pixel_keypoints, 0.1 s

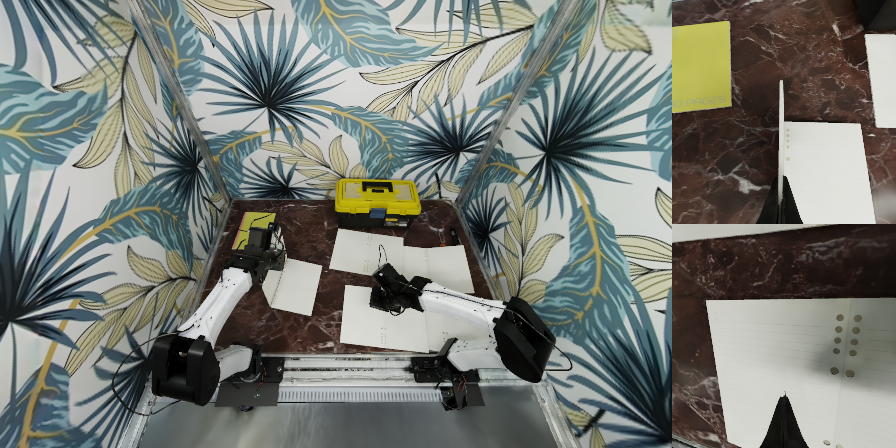R 136 278 877, -32 41 85, 93 31 21, 0. L -208 111 873, 8 1 100, 99 14 -8, 2. Camera 906, 1 -63 -78

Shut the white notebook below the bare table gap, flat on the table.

R556610500535616499542619501 L430524557441519551438519548
